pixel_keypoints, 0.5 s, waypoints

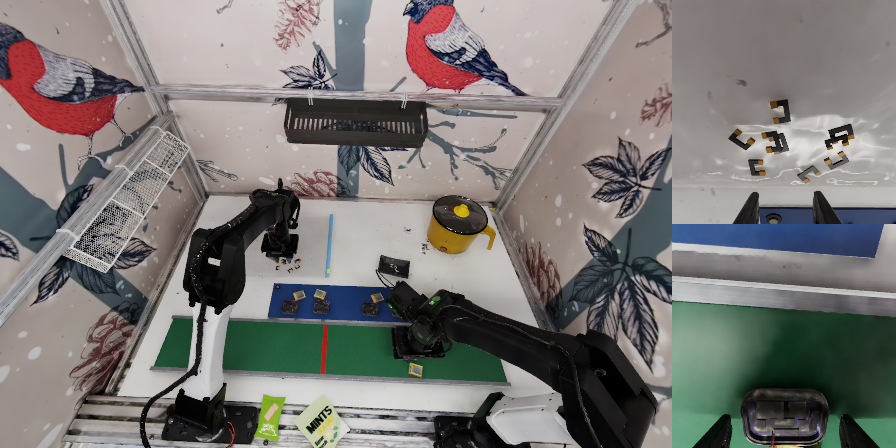R 189 322 735, -2 64 76, 100 -1 4, 64. L -164 111 911, -2 67 75, 100 4 -1, 34. Camera 809, 1 -66 -75

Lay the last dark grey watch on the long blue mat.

R585665506556690506592690506 L443516500456553500441552500
